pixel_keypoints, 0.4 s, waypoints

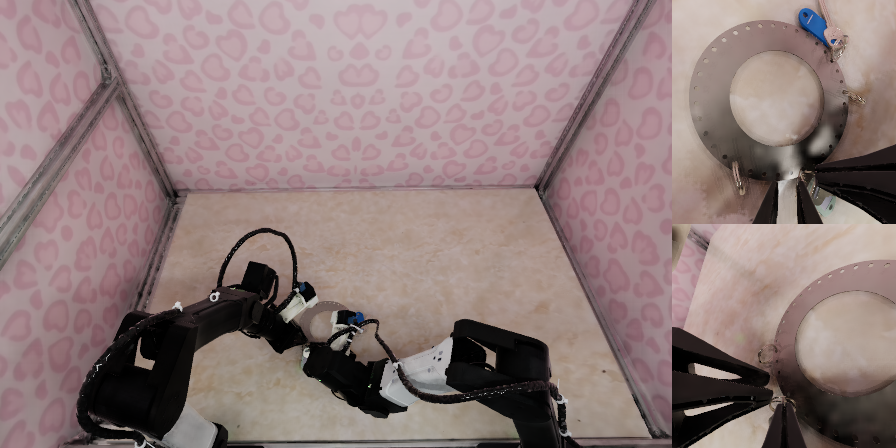R -49 277 875, -48 -15 86, 80 33 50, 1. L -82 261 888, 55 48 68, 59 36 -72, 14. Camera 879, -1 -64 -77

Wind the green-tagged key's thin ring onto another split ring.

R504722503475683504481684500 L442631511467687492458673498
